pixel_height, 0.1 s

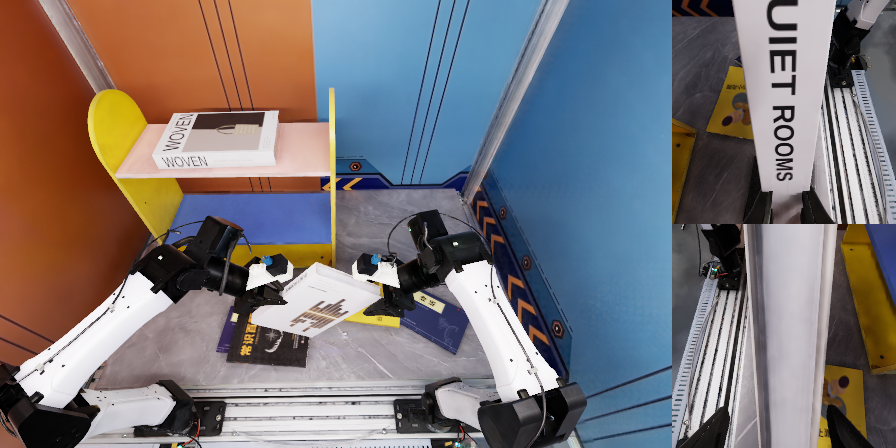R 67 607 311, -74 68 -1, -2 0 100, 70. L -117 607 310, 75 66 2, 3 -1 -100, 18. Camera 873, 0 77 64, 100 0 0

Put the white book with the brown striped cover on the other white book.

R374293276500500500499 L264290295500500500487
